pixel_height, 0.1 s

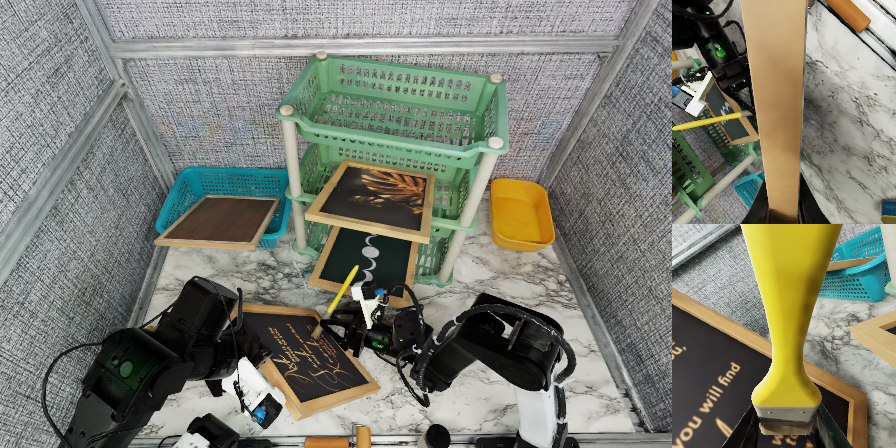R -20 777 376, -92 6 38, 35 55 76, 37. L -130 634 243, 43 84 34, -65 55 -52, 14. Camera 893, -1 77 64, 100 1 0

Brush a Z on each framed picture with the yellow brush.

R342340103483488489463 L262355259500500500486
